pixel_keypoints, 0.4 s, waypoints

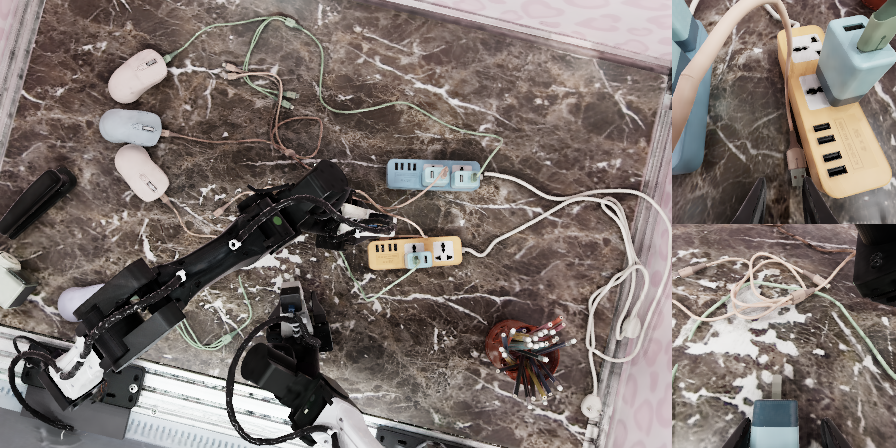R -64 131 1139, -7 -69 72, 99 -12 -2, 49. L 59 5 1139, 74 15 66, -16 99 -5, 28. Camera 1169, 1 -4 -100

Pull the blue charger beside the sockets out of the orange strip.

R474727435447637440493633445 L477488493529527492534482492
